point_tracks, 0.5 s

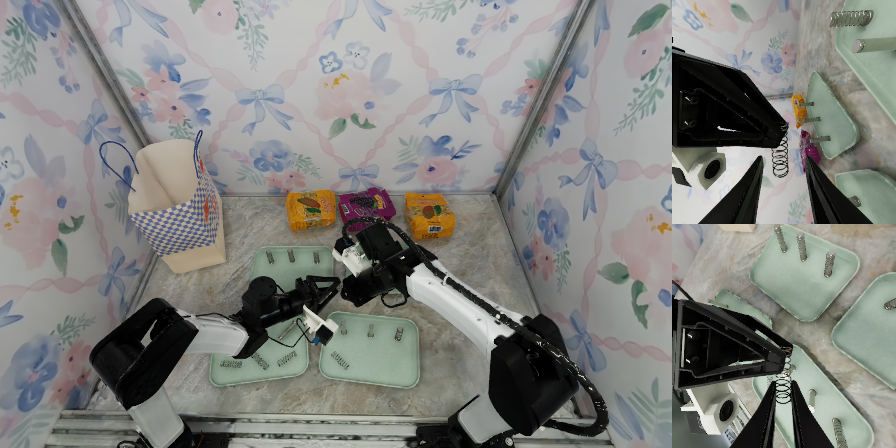R 27 164 805, -50 40 77, 73 -28 62, 16. L -5 153 827, 88 -29 37, -11 63 77, 43. Camera 878, -3 -64 -76
0: (377.4, 279.1, 0.713)
1: (342.0, 296.4, 0.794)
2: (352.9, 290.1, 0.817)
10: (287.6, 305.8, 0.783)
11: (332.5, 293.2, 0.852)
12: (335.2, 280.3, 0.803)

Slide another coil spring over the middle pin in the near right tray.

0: (377.4, 279.1, 0.713)
1: (344.5, 295.0, 0.799)
2: (350.5, 291.5, 0.812)
10: (290.1, 304.4, 0.783)
11: (334.7, 291.9, 0.852)
12: (337.4, 278.4, 0.803)
